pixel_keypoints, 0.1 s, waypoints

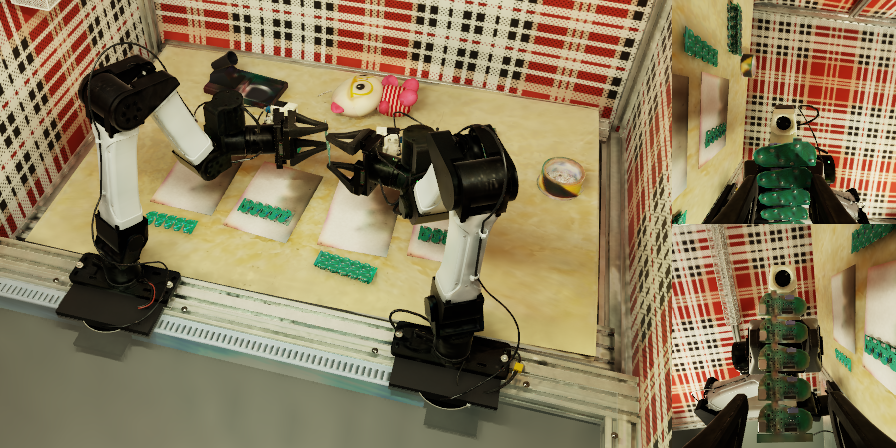R -4 -133 1342, -87 -32 38, 1 75 66, 57. L -30 -167 1378, 100 -6 7, 0 -75 -66, 36. Camera 1068, 0 -68 -73

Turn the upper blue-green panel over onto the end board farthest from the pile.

R555423500498371503498417498 L422375499484356502485384497
